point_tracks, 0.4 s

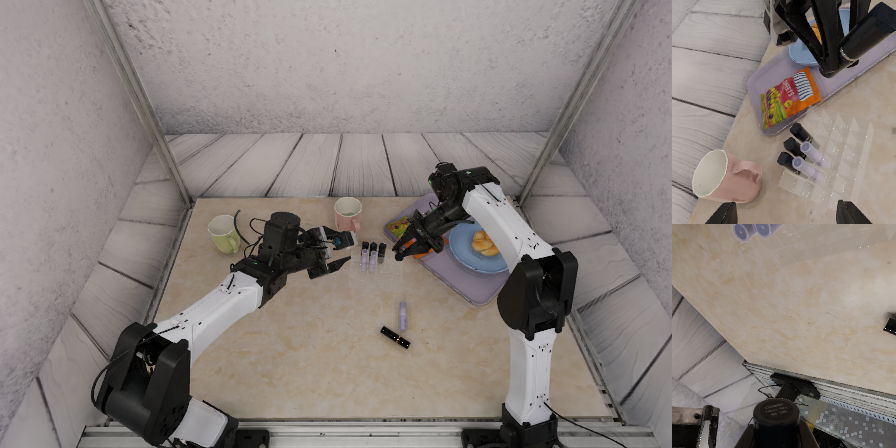R 152 62 843, -67 58 46, 67 75 3, 19. L 12 53 818, 75 -14 65, 31 94 -16, 50. Camera 887, 0 -66 -75
0: (441.1, 220.6, 0.788)
1: (394.6, 244.0, 0.842)
2: (405.6, 256.4, 0.844)
10: (298.5, 257.4, 0.741)
11: (346.0, 261.7, 0.813)
12: (336.5, 232.8, 0.824)

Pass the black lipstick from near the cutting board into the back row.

0: (426.3, 216.5, 0.804)
1: (380.0, 238.0, 0.851)
2: (384.3, 245.3, 0.849)
10: (298.8, 257.4, 0.741)
11: (346.4, 261.9, 0.813)
12: (336.8, 232.7, 0.824)
